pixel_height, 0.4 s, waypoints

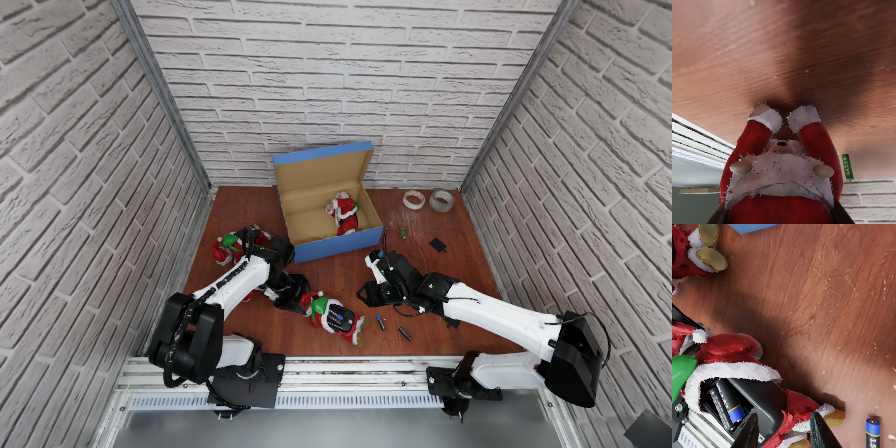R 114 746 318, -53 80 29, 84 44 33, 33. L -57 795 303, 55 82 -17, 31 -1 95, 48. Camera 886, 3 79 61, 100 -4 0

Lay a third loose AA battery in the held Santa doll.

R375291131447533489501 L306304091500500500495
